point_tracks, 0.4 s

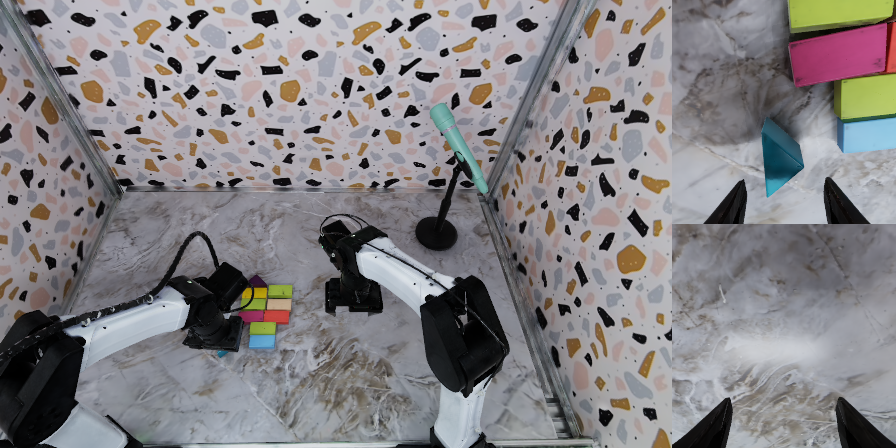R 35 195 888, -3 64 77, 100 1 3, 74. L -248 261 877, -2 54 84, 100 8 -3, 53. Camera 897, 3 -64 -77
0: (355.3, 282.8, 0.796)
1: (330.9, 311.0, 0.887)
2: (372.8, 311.0, 0.890)
10: (210.1, 324.4, 0.776)
11: (240.1, 343.4, 0.876)
12: (207.6, 340.5, 0.878)

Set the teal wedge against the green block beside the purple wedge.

0: (355.3, 282.9, 0.796)
1: (330.7, 311.0, 0.887)
2: (372.9, 311.0, 0.890)
10: (212.0, 325.7, 0.785)
11: (241.9, 342.2, 0.888)
12: (209.9, 339.4, 0.890)
